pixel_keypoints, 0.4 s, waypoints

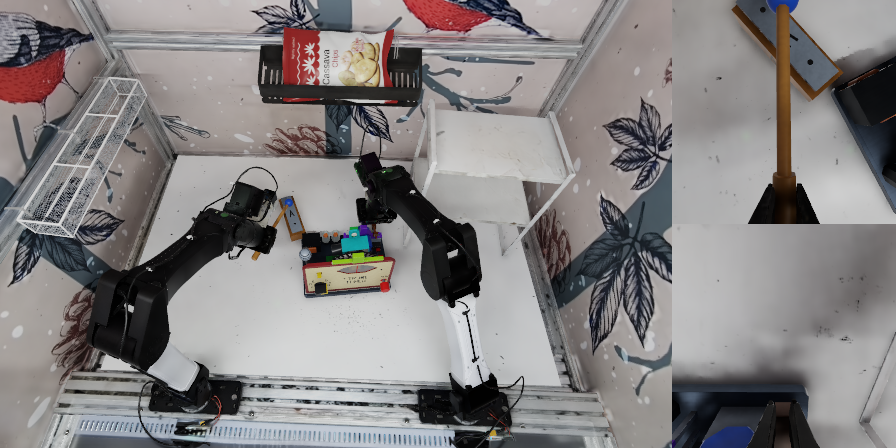R 105 -12 1037, -1 34 94, 99 -10 5, 11. L -184 38 951, 16 14 98, 93 31 -20, 13. Camera 932, 0 -54 -84

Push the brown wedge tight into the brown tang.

R542480496533503497541503496 L412514500434524502426520499
